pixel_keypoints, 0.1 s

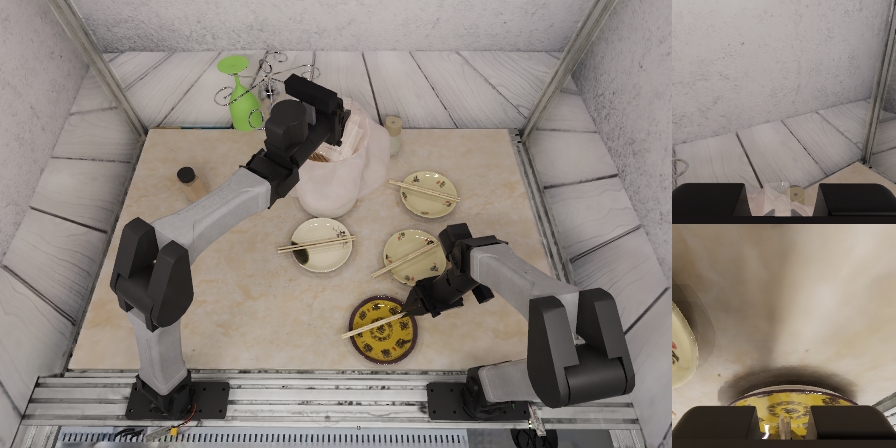R 148 194 829, -39 57 72, 35 82 -46, 6. L 17 -231 796, 55 -72 43, 84 47 -28, 12. Camera 866, 0 -51 -86

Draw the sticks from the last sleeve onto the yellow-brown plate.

R597602524564632519568644523 L475399518512348519503341516
